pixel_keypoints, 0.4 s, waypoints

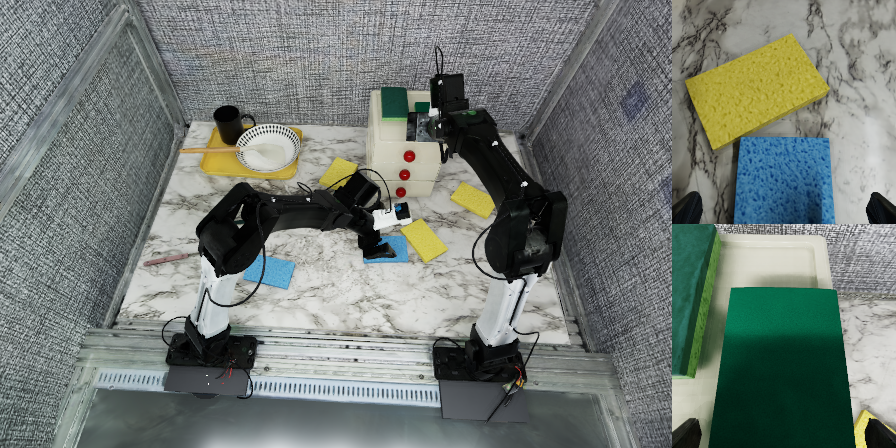R 239 -242 936, 3 -25 97, 100 2 -3, 91. L 139 37 966, 71 37 59, 2 84 -55, 92. Camera 900, 0 -54 -84

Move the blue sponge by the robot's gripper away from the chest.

R615326415576328426627329426 L529512544561564541557506541
